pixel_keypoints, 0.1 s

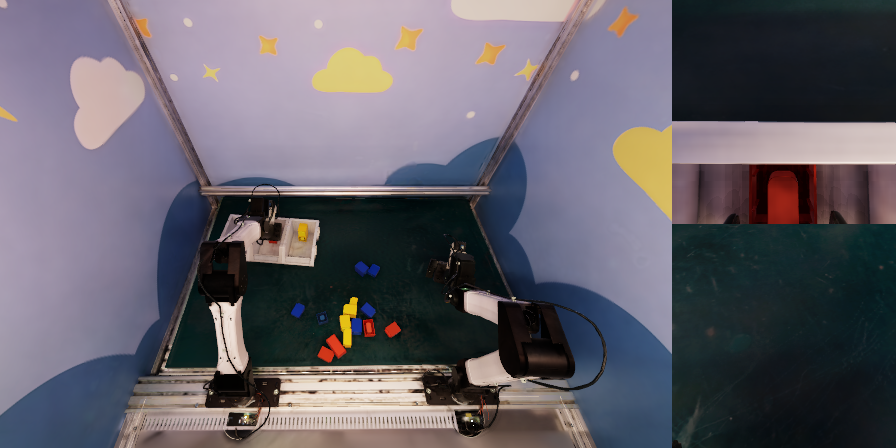R 392 151 964, 20 -21 96, 97 21 -15, 97. L -250 36 1085, 4 12 99, 100 6 -5, 41. Camera 908, 0 -63 -78

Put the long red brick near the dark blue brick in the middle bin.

R617584500593558500627569500 L426504472445510474426509475
